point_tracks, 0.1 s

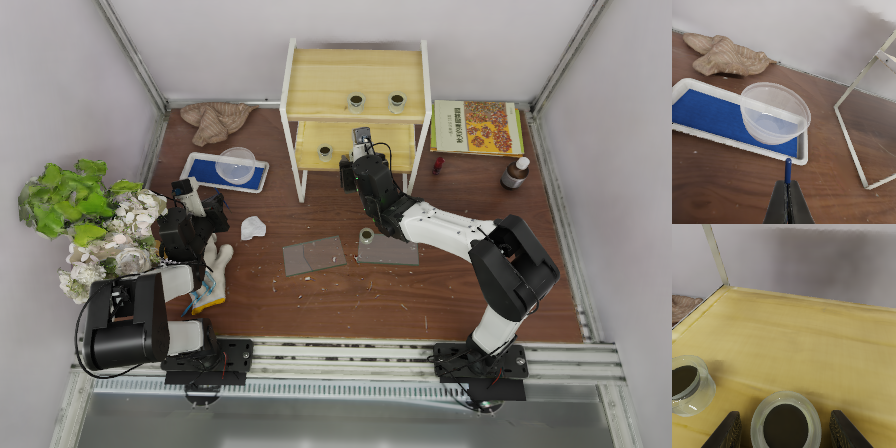R 49 -156 944, -19 -65 74, 98 -20 7, 58. L -288 -62 983, 19 -69 70, 94 -9 -34, 2. Camera 949, -2 -46 -89
0: (369.8, 187.2, 0.855)
1: (340.8, 160.8, 0.941)
2: (373.1, 154.6, 0.947)
10: (197.2, 233.1, 0.899)
11: (222.3, 198.1, 0.979)
12: (214.7, 199.1, 0.986)

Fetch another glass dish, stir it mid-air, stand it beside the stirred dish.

0: (369.8, 187.2, 0.855)
1: (341.6, 160.7, 0.941)
2: (372.4, 154.7, 0.947)
10: (197.2, 233.1, 0.899)
11: (221.9, 198.1, 0.979)
12: (215.1, 199.0, 0.986)
